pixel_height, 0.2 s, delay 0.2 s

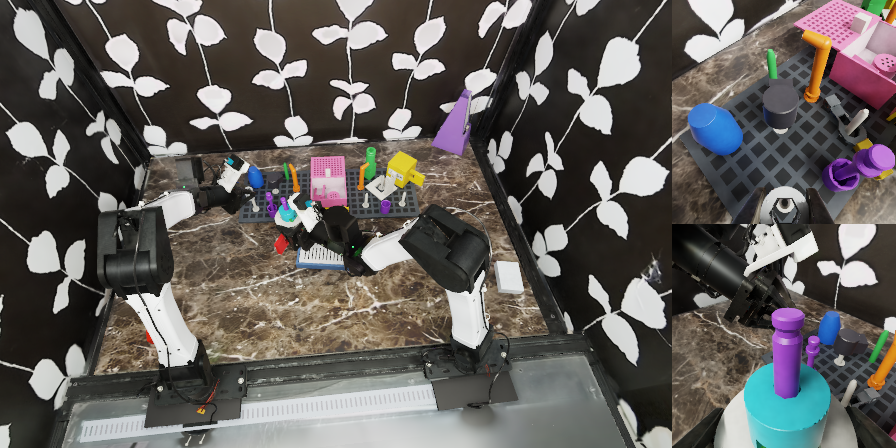R -126 748 511, -79 21 57, 59 1 81, 75. L -259 781 624, 56 58 59, 73 -2 -68, 24. Camera 880, -1 84 55, 100 1 0

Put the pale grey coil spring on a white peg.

R291218132500500500459 L249194092500500500476
